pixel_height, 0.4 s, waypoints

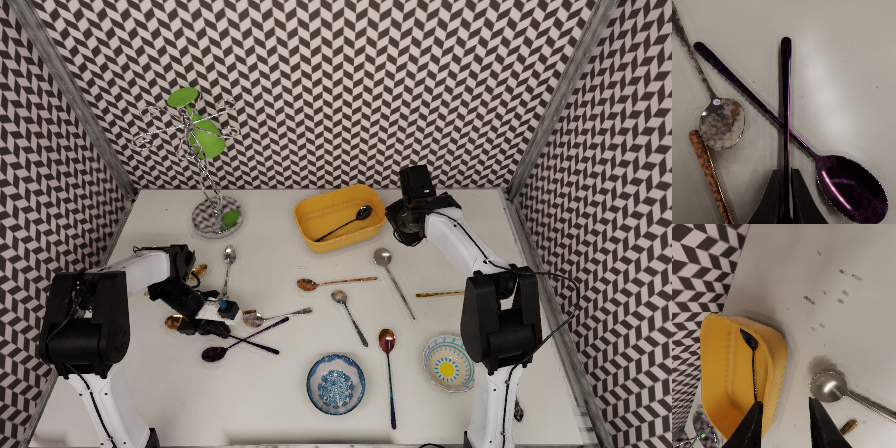R 151 763 607, -12 83 54, 50 52 -69, 35. L -258 868 374, 54 81 -23, -29 -7 -95, 7. Camera 889, 0 78 62, 100 0 0

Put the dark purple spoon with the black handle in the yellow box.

R414231129497487490506 L221327047504498498493
